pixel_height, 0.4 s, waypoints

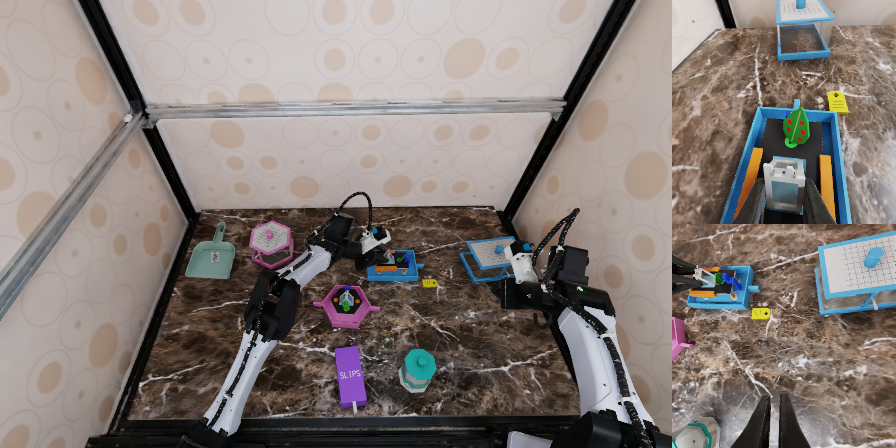R 383 708 431, -22 77 60, 98 19 11, 8. L 141 846 635, 89 44 12, 11 6 -99, 25. Camera 907, -1 74 67, 100 1 0

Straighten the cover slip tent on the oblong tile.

R498290198500500500499 L383256062500500501521
